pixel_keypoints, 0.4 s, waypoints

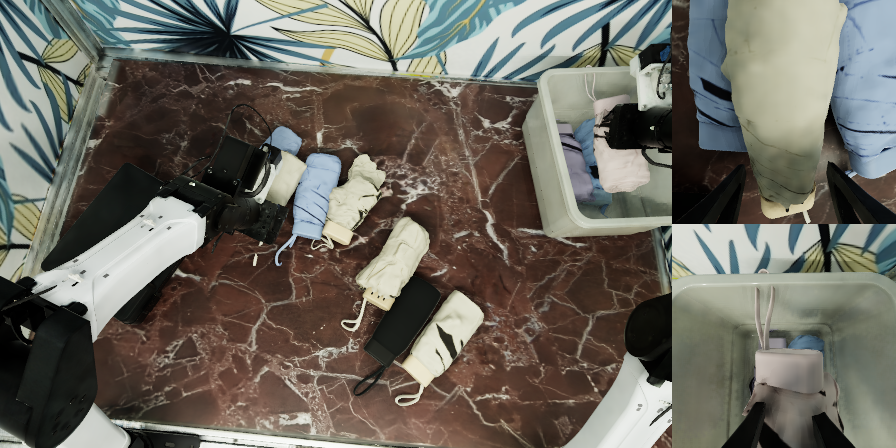R 464 -166 721, -2 -26 97, 100 -3 2, 30. L -136 -19 775, 14 2 99, 90 40 -14, 74. Camera 764, 0 -32 -95

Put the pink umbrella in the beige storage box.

R794379609738381595761381595 L403485522448501520406473518
